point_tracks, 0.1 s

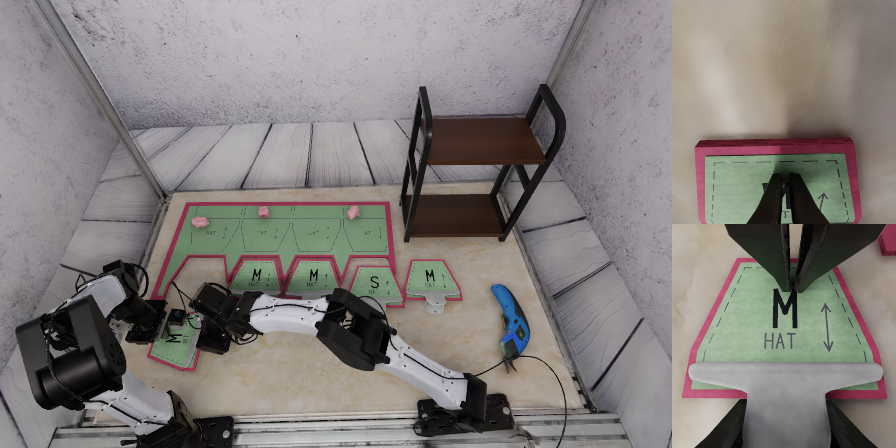R -327 284 896, -62 47 63, 4 -78 62, 50. L -436 279 905, 11 61 78, 4 -79 61, 4. Camera 892, -3 -62 -79
0: (226.0, 323.2, 0.820)
1: (201.9, 351.0, 0.875)
2: (209.3, 323.8, 0.918)
10: (138.4, 314.4, 0.811)
11: (165.9, 329.2, 0.913)
12: (162.7, 338.5, 0.898)

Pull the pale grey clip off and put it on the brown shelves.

0: (233.5, 328.5, 0.839)
1: (211.3, 353.6, 0.897)
2: (216.9, 332.4, 0.932)
10: (143.0, 321.5, 0.825)
11: (168.5, 339.9, 0.920)
12: (165.1, 348.7, 0.904)
